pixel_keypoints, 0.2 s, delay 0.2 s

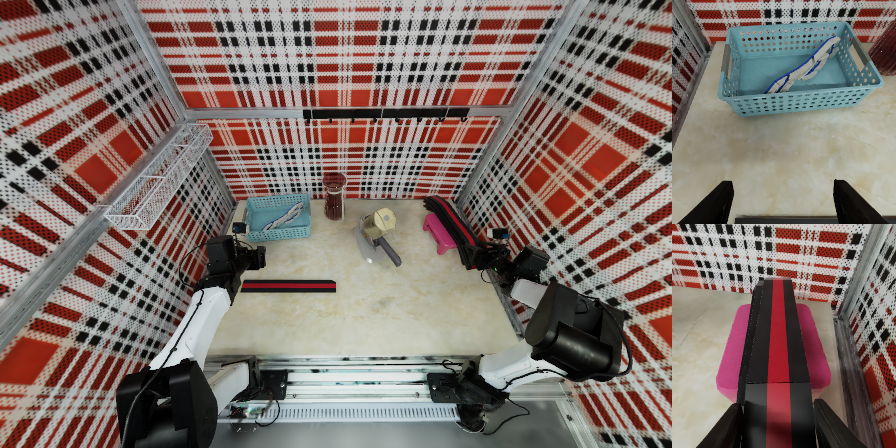R 503 78 797, -18 -49 85, 98 -16 12, 49. L -284 88 748, 0 -25 97, 100 -1 -1, 70. Camera 798, 0 -64 -77

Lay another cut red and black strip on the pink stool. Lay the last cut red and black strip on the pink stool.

R664568499629538500643533499 L402561500431538500402539500
